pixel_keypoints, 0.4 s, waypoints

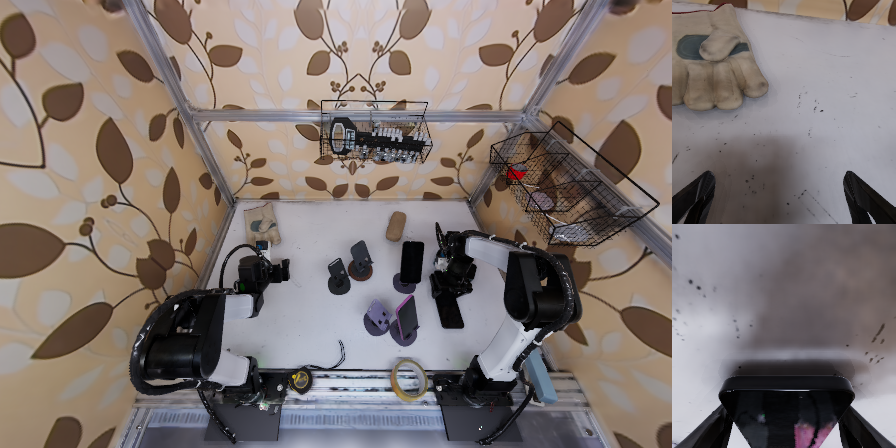R 379 245 816, 1 78 62, 100 0 -1, 71. L -221 138 846, 11 -30 95, 99 -4 -13, 93. Camera 802, 0 -64 -77

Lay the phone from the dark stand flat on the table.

R620573496593608494625608494 L426583500
